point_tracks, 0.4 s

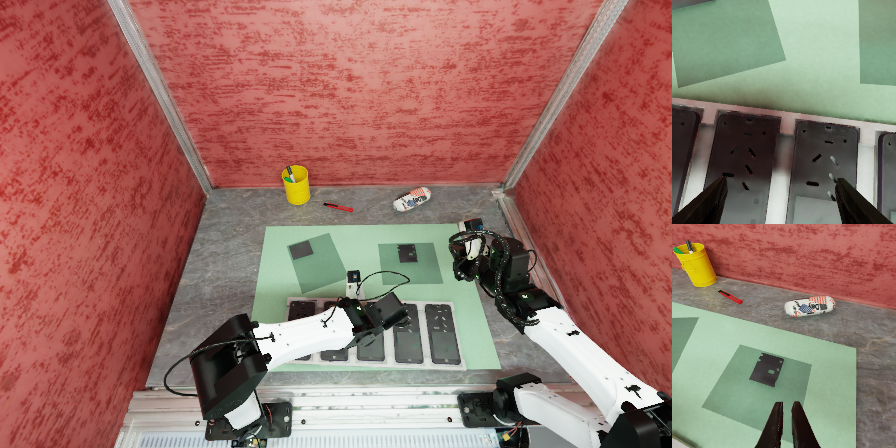R 309 62 810, -26 -39 88, 95 -26 16, 4. L 47 231 820, -4 5 100, 100 -8 4, 77. Camera 883, -2 -61 -79
0: (485.9, 271.9, 0.705)
1: (450.2, 249.0, 0.809)
2: (458.4, 246.4, 0.812)
10: (359.0, 323.5, 0.700)
11: (371.9, 309.8, 0.822)
12: (335.5, 313.0, 0.817)

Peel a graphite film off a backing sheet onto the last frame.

0: (433.2, 268.2, 0.755)
1: (401.5, 251.6, 0.857)
2: (408.7, 248.1, 0.863)
10: (332.0, 278.9, 0.760)
11: (348.5, 277.0, 0.880)
12: (314.6, 282.6, 0.875)
